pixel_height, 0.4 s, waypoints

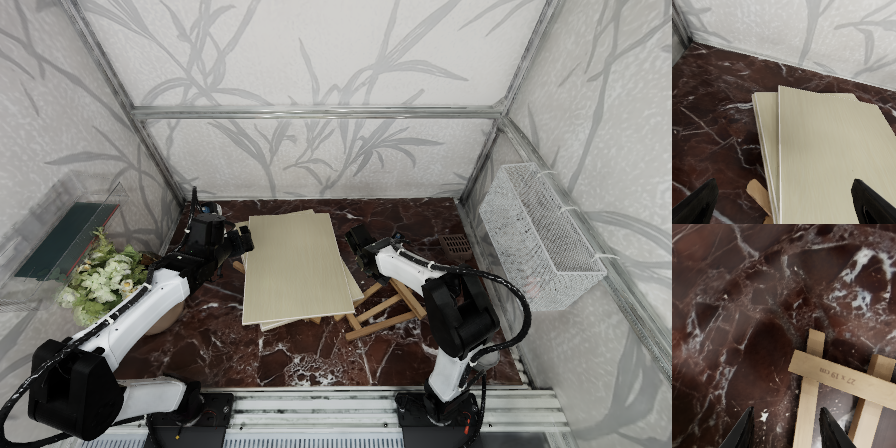R 134 795 485, 26 86 43, 75 10 -66, 44. L -297 663 508, -4 59 81, 97 -17 17, 94. Camera 880, 0 77 64, 100 0 0

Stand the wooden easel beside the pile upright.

R380275077487517500499
